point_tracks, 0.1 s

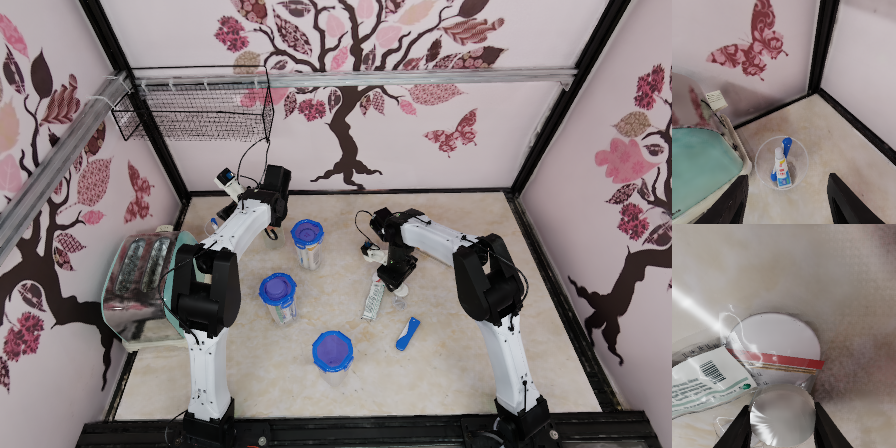R 166 165 977, 5 68 73, 67 -57 48, 42. L -284 -43 922, -79 -6 60, 49 -66 57, 59. Camera 875, -1 -64 -77
0: (398.8, 256.9, 0.889)
1: (388.6, 290.2, 0.962)
2: (401.6, 275.8, 0.992)
10: (258.6, 209.2, 0.850)
11: (238.4, 198.5, 0.945)
12: (218.6, 217.4, 0.900)

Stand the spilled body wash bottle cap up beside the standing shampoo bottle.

0: (411.1, 246.8, 0.889)
1: (399.8, 276.8, 0.971)
2: (410.0, 267.4, 0.990)
10: (258.6, 209.2, 0.850)
11: (238.4, 198.4, 0.945)
12: (218.3, 217.5, 0.899)
